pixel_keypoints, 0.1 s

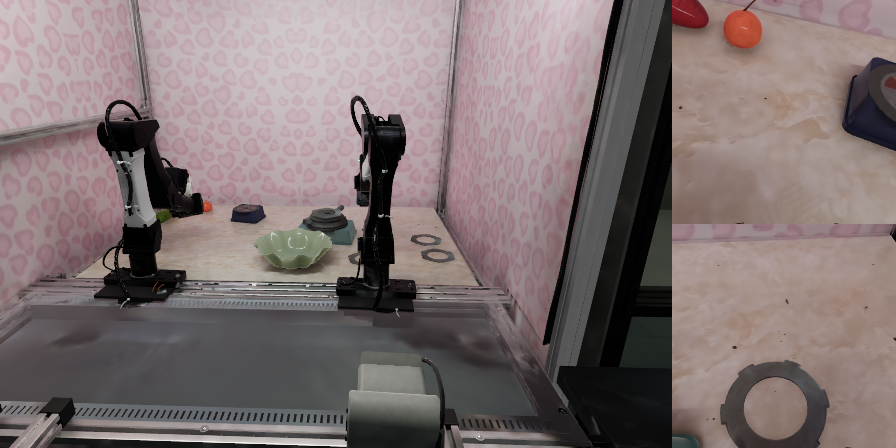R 132 -78 1445, 20 16 97, 98 0 -20, 42. L -476 -53 1486, 6 8 100, 98 -19 -4, 34. Camera 536, 0 -94 -33

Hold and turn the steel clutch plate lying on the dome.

R528438500525467492541467493 L351465500372467500361476500
